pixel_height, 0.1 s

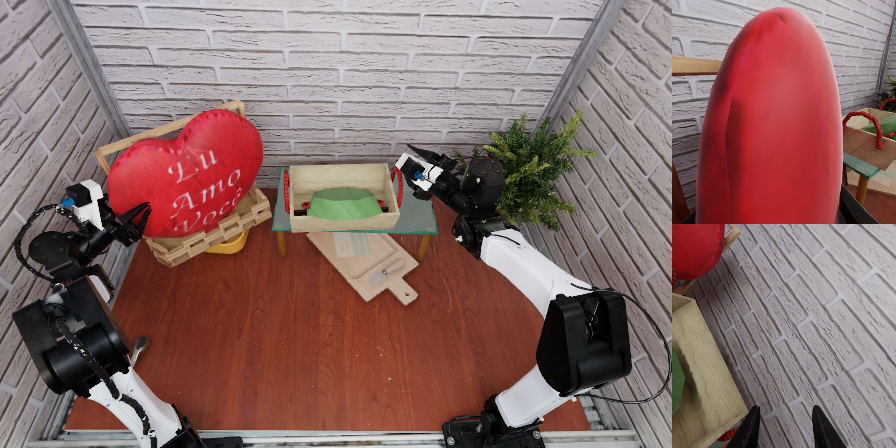R 174 533 631, -61 -2 79, 50 -79 37, 36. L -394 594 544, 54 -15 83, 84 0 -55, 64. Camera 883, 3 77 63, 100 -4 0

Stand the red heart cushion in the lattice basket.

R408157350500500500499 L137201278496502496460
